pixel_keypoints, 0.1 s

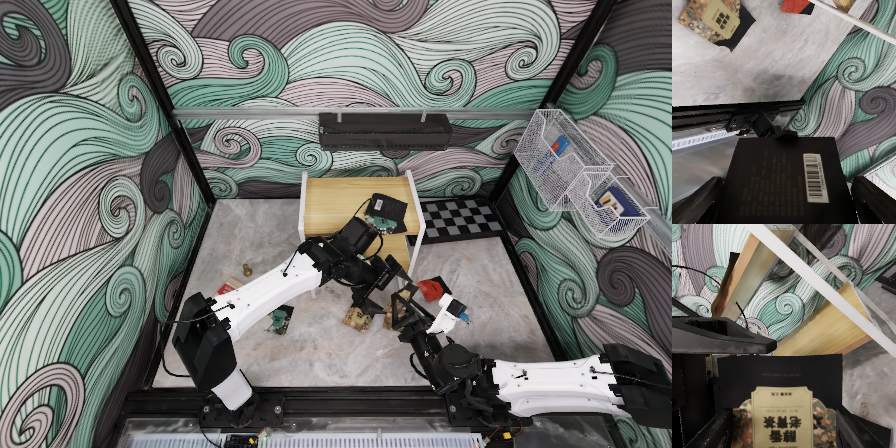R 158 179 711, -32 -74 59, 60 33 73, 67. L 138 165 709, 76 50 41, 60 -79 -14, 92. Camera 890, 0 -64 -76

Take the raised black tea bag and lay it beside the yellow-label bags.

R592688498559609503574617495 L519568504572574502542630504
